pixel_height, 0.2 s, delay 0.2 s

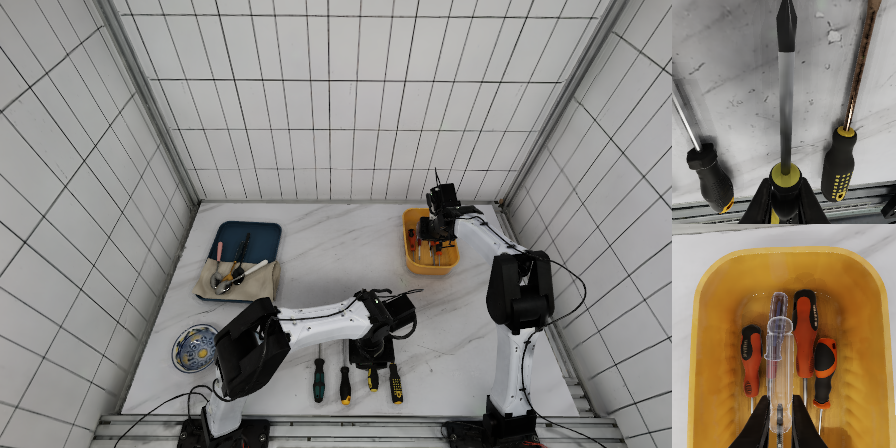R 296 803 648, 0 86 50, 100 3 -6, 16. L 91 838 259, 11 98 -15, 99 -11 0, 19. Camera 891, 0 76 65, 100 0 0

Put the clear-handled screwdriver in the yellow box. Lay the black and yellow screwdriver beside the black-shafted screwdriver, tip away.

R426249016484500497484 L369370029497500508481
